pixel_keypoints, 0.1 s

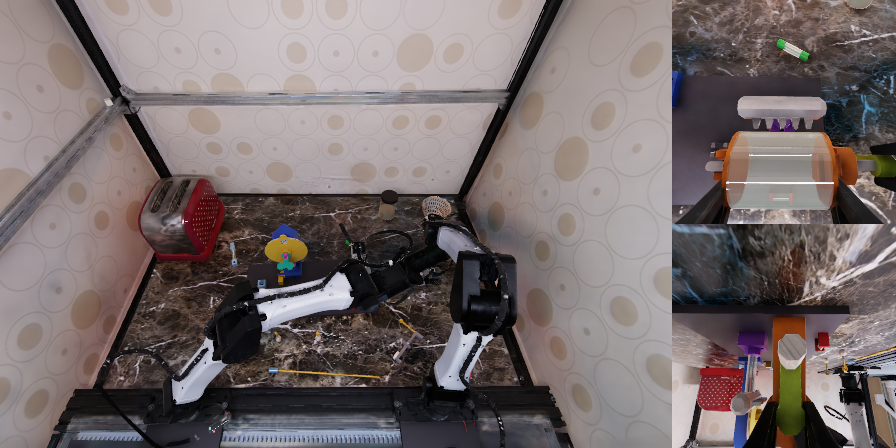R 153 156 882, -71 49 51, 8 77 -64, 17. L 62 161 846, -4 -2 100, 100 -7 4, 68. Camera 885, 0 -64 -77

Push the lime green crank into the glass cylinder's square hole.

R586553500551574495553584505 L527603513535586511508590511
